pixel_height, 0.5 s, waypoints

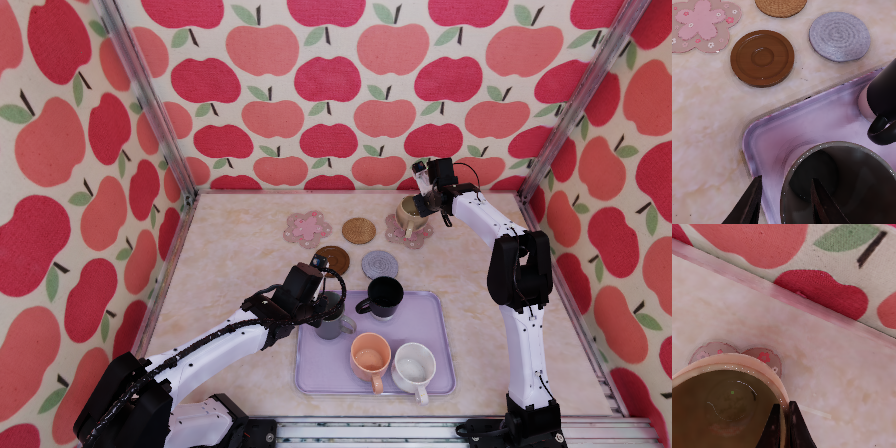R 271 772 732, -1 76 65, 92 -24 31, 7. L -50 764 403, 27 76 59, 91 0 -41, 36. Camera 882, 0 77 64, 100 0 0

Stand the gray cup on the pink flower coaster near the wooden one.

R425205098499498499493 L316298119501501500499
